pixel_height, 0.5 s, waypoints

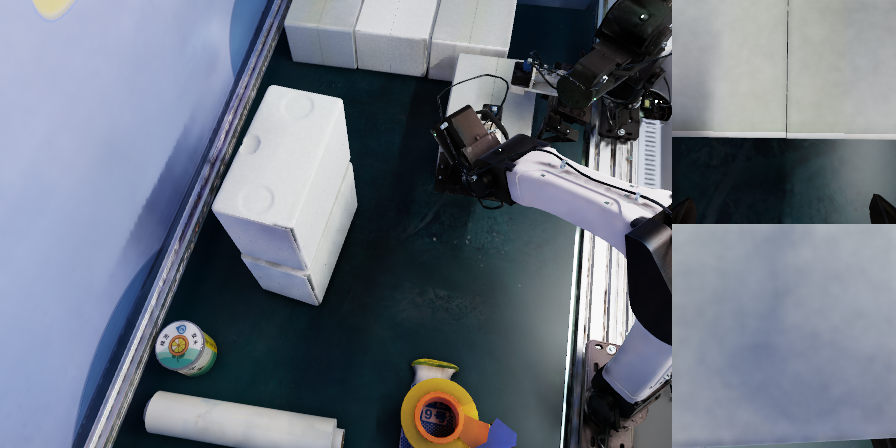R 315 812 598, -33 93 13, 29 -3 96, 96. L 172 798 465, 12 86 50, 97 -1 -23, 96. Camera 896, -9 90 43, 100 10 0

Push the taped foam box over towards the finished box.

R479110085500494509501 L481194115500504499501
